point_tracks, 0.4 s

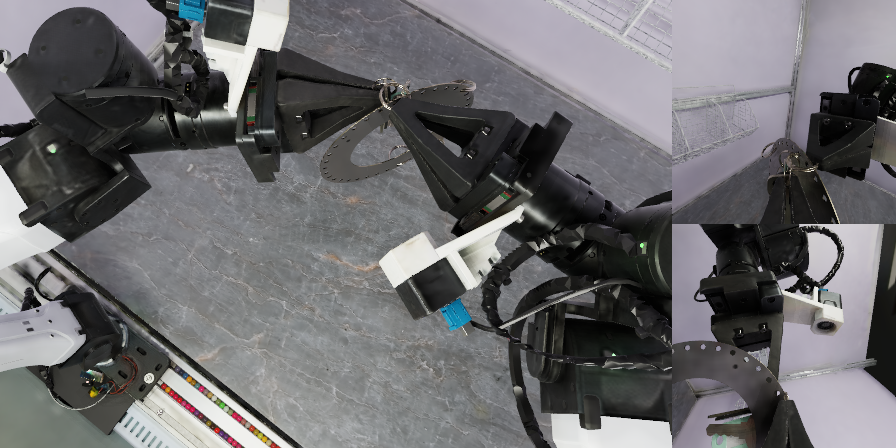R 52 -75 353, -82 -57 4, 17 -31 -93, 2. L 22 -95 375, 99 -6 -10, 2 93 -38, 2. Camera 769, 0 -27 -96
0: (552.7, 214.8, 0.348)
1: (405.3, 125.3, 0.363)
2: (414.7, 109.6, 0.343)
10: (210.1, 110.5, 0.387)
11: (366.2, 109.9, 0.371)
12: (365.0, 85.0, 0.379)

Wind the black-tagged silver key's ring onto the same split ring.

0: (552.5, 214.2, 0.349)
1: (405.5, 124.9, 0.364)
2: (414.2, 110.3, 0.345)
10: (206.6, 111.0, 0.387)
11: (362.5, 110.2, 0.371)
12: (361.7, 87.9, 0.379)
